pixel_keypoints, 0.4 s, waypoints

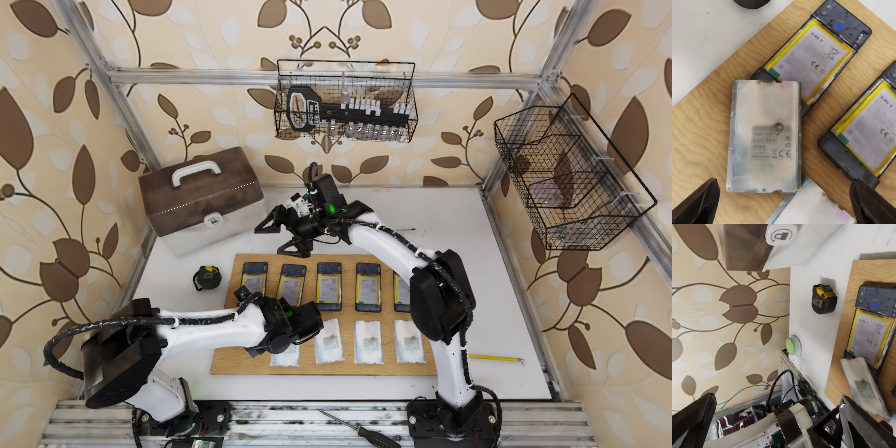R -156 39 819, -90 31 31, 44 57 70, 91. L -178 247 851, -33 10 94, 75 -58 32, 90. Camera 894, 1 -61 -79

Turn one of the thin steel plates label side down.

R479501500421504497449543503 L435663498443625500404671492
